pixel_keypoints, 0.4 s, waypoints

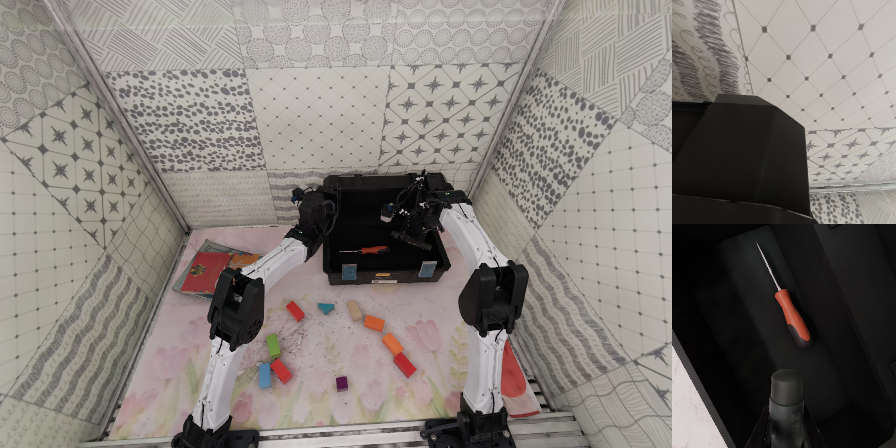R 212 39 890, -33 38 86, 40 -77 49, 19. L 1 -120 881, 32 -72 62, 0 -65 -76, 4. Camera 859, -1 -69 -72

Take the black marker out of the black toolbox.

R588495494565520501566513490 L487483500500441504500446496
